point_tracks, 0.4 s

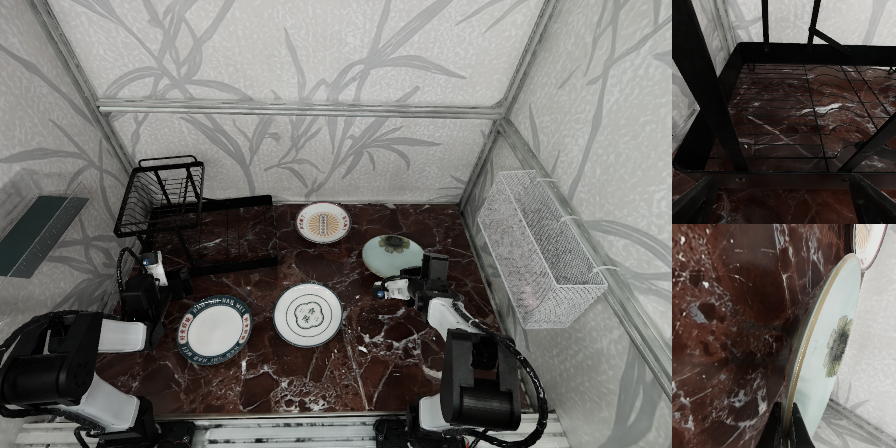R 197 156 954, -15 -8 98, -11 -99 -10, 6. L -466 139 939, -18 -45 88, 98 -15 12, 95. Camera 902, 3 -66 -75
0: (422.5, 290.6, 0.836)
1: (405.7, 283.3, 0.955)
2: (404.9, 274.4, 0.952)
10: (156.6, 301.6, 0.834)
11: (190.4, 270.3, 0.946)
12: (147.7, 277.2, 0.932)

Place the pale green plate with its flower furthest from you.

0: (405.3, 280.2, 0.858)
1: (385.6, 266.7, 0.972)
2: (384.6, 260.5, 0.966)
10: (156.6, 301.5, 0.834)
11: (190.4, 270.3, 0.946)
12: (147.6, 277.1, 0.932)
